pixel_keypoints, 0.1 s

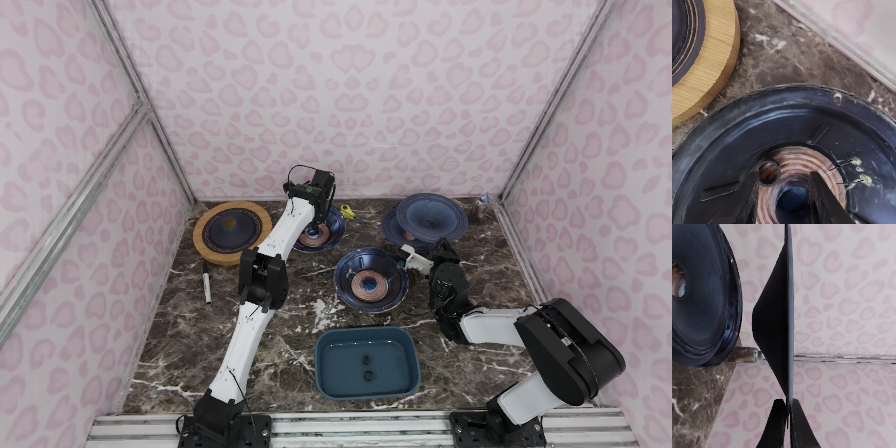R 284 50 884, 23 -71 66, 0 -68 -73, 2. L -105 -13 1069, -26 18 95, 78 -54 32, 37. Camera 906, 0 -64 -77

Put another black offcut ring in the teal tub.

R605583500605531497607525503 L476490510475495510459511503
